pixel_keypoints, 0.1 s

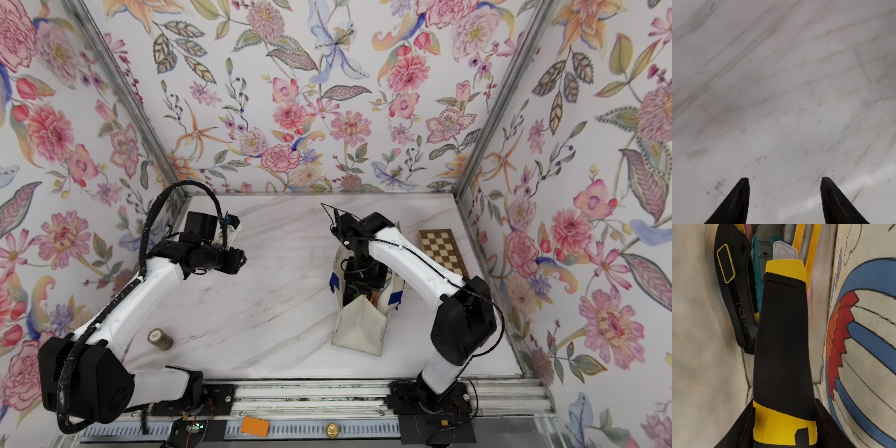R 81 171 793, 7 64 77, 96 17 -22, 39. L -290 98 837, 18 14 97, 95 25 -21, 53. Camera 873, 0 -64 -77

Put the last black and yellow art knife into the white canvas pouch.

R528564546517595536534600543 L375549500412557499388545501
